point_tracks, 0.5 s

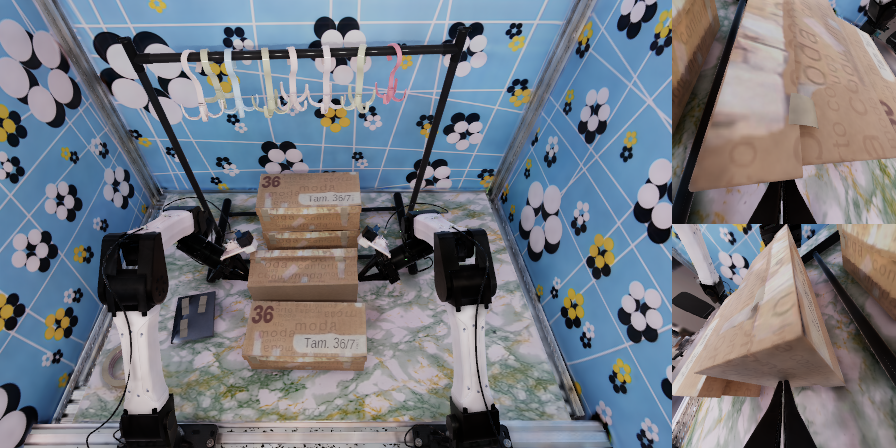R 70 140 937, -86 48 17, 0 -33 95, 0. L -230 141 938, 77 55 33, -1 53 -85, 0. Camera 879, -1 -64 -77
0: (403.2, 255.7, 0.917)
1: (362.9, 278.7, 0.927)
2: (362.4, 275.1, 0.946)
10: (208.9, 253.7, 0.898)
11: (248.3, 279.9, 0.930)
12: (249.9, 274.9, 0.947)

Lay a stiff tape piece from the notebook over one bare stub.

0: (410.0, 256.4, 0.917)
1: (369.0, 278.5, 0.924)
2: (368.4, 275.3, 0.943)
10: (201.8, 253.1, 0.896)
11: (241.5, 279.4, 0.927)
12: (243.3, 274.5, 0.944)
